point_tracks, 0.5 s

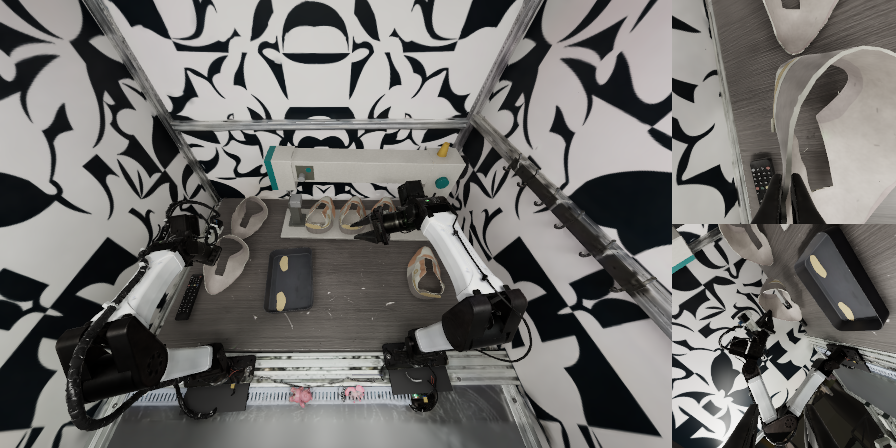R 62 20 626, -89 22 39, 32 92 21, 30. L -453 104 746, -24 17 96, 92 37 16, 6. Camera 802, 1 -62 -78
0: (396.5, 221.6, 0.579)
1: (354.0, 222.9, 0.621)
2: (358.9, 238.1, 0.631)
10: (196.9, 251.4, 0.631)
11: (213.9, 254.1, 0.748)
12: (206.7, 251.6, 0.744)

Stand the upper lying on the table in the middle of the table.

0: (396.5, 221.6, 0.579)
1: (353.9, 222.8, 0.620)
2: (358.9, 238.2, 0.631)
10: (201.5, 259.1, 0.597)
11: (224.1, 252.1, 0.717)
12: (218.6, 249.6, 0.715)
